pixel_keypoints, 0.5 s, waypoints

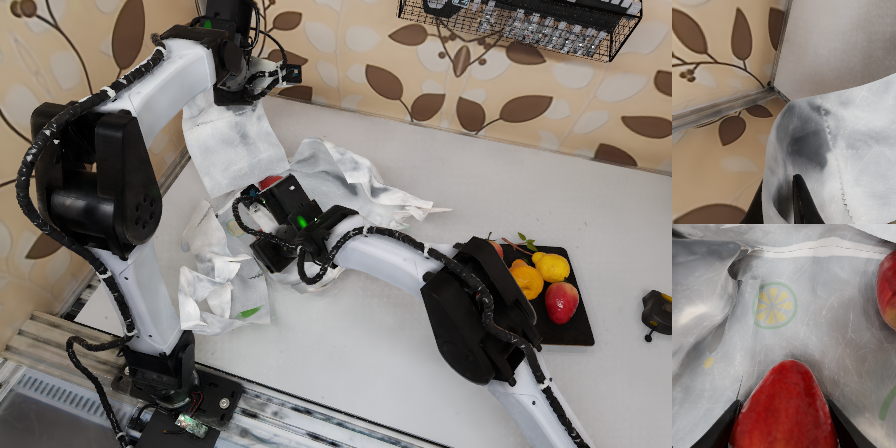R -125 39 827, -49 11 86, 66 -60 45, 57. L -183 -263 799, -12 -16 98, 3 99 17, 13. Camera 710, 0 -60 -80

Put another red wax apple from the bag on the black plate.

R461524500422548502448516498 L394279523405312520403291524
